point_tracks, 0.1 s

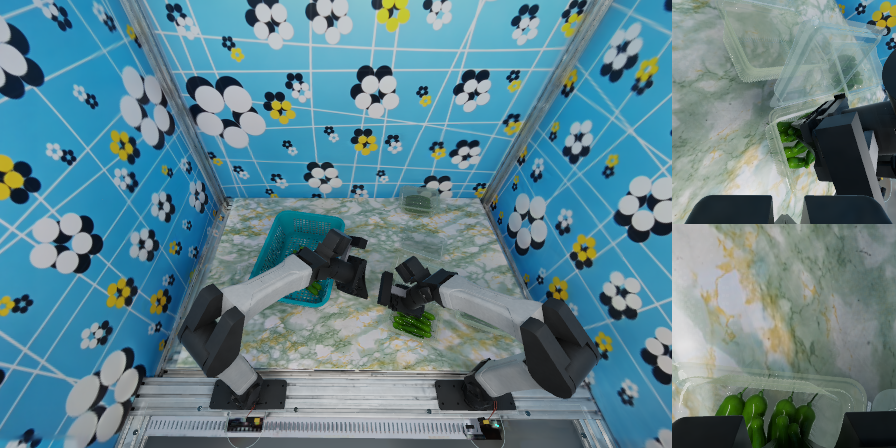R 230 274 865, -26 48 84, 24 -81 54, 18. L 81 208 788, 74 37 56, 58 6 -81, 0. Camera 875, -1 -64 -77
0: (429.6, 301.8, 0.764)
1: (408.2, 317.0, 0.855)
2: (409.3, 305.0, 0.875)
10: (333.2, 286.0, 0.721)
11: (366.7, 297.3, 0.780)
12: (362.0, 295.4, 0.796)

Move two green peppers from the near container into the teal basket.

0: (429.9, 301.6, 0.761)
1: (408.5, 316.0, 0.852)
2: (409.5, 305.7, 0.870)
10: (332.5, 286.7, 0.719)
11: (366.0, 297.5, 0.779)
12: (361.3, 295.6, 0.795)
